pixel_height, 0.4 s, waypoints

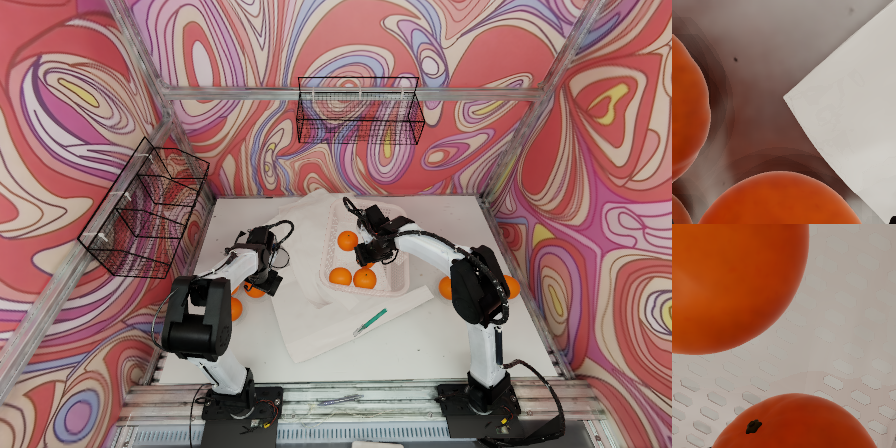R 101 813 519, -21 94 25, 92 11 37, 59. L -253 840 443, -22 96 19, 91 28 -32, 90. Camera 881, 0 77 63, 100 0 0

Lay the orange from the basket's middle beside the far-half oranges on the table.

R371257090496499498493 L258284041500500500499
